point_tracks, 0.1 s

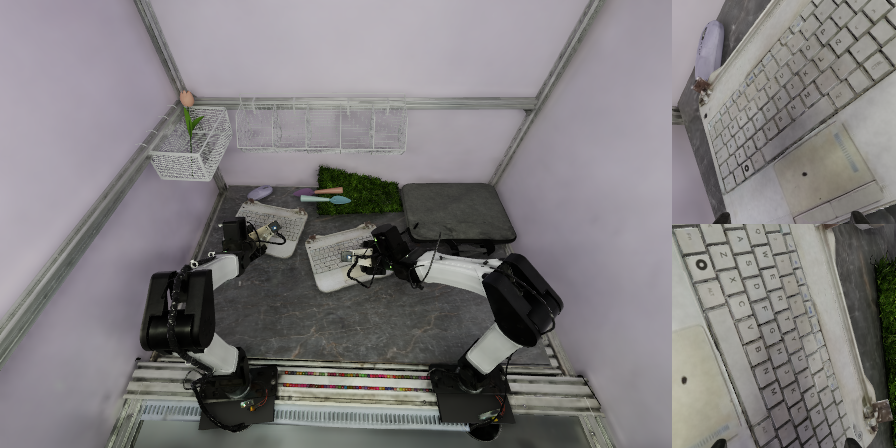R 85 100 897, -44 1 90, 7 -100 4, 50. L -271 45 937, -1 -22 98, 54 82 19, 50. Camera 858, 0 -63 -78
0: (384.8, 259.0, 0.790)
1: (361.6, 265.9, 0.896)
2: (363.1, 244.2, 0.899)
10: (244.2, 248.1, 0.820)
11: (261.3, 245.7, 0.944)
12: (249.0, 228.8, 0.930)

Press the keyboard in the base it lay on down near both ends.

0: (384.9, 258.6, 0.789)
1: (361.4, 265.4, 0.894)
2: (363.0, 243.6, 0.897)
10: (244.1, 248.2, 0.820)
11: (261.3, 245.7, 0.944)
12: (248.9, 228.8, 0.930)
